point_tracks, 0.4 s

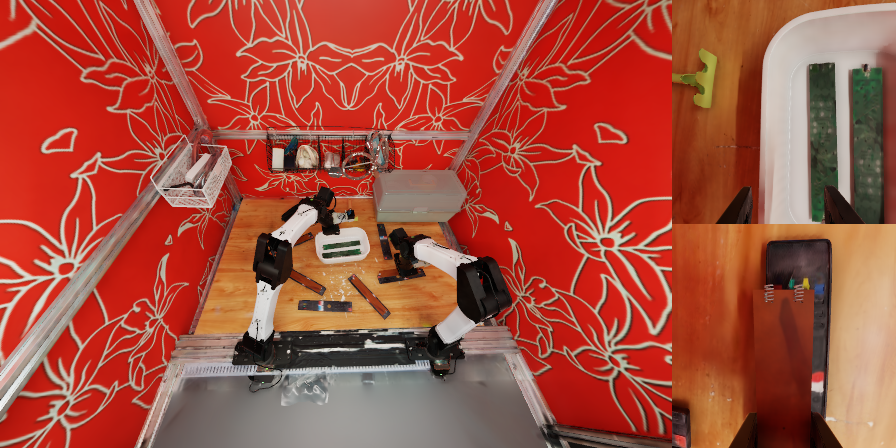R 290 203 886, 17 54 82, 15 81 -56, 30. L 3 21 931, 41 36 84, 15 88 -46, 42. Camera 851, 2 -63 -78
0: (406.4, 259.9, 0.787)
1: (401.2, 265.6, 0.900)
2: (405.1, 276.4, 0.872)
10: (324.6, 218.4, 0.830)
11: (337.8, 234.7, 0.917)
12: (335.6, 222.6, 0.945)

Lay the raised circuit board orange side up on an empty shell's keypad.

0: (406.4, 261.6, 0.792)
1: (403.3, 268.9, 0.899)
2: (406.4, 277.2, 0.876)
10: (325.5, 222.4, 0.841)
11: (337.5, 239.9, 0.923)
12: (335.5, 227.8, 0.955)
